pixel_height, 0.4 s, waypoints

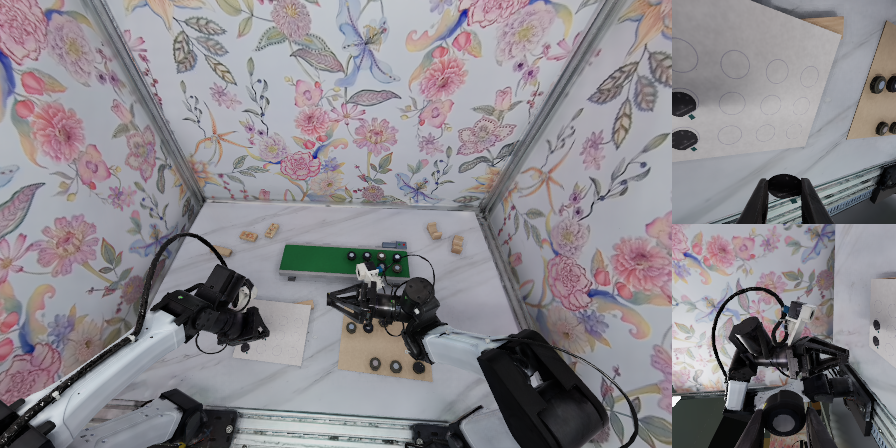R -7 600 287, -99 -2 15, -3 100 -7, 28. L -192 700 245, 43 90 10, 90 -44 7, 24. Camera 809, -1 76 65, 100 1 0

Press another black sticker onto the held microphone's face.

R335294237503505514494 L272317177507509466496
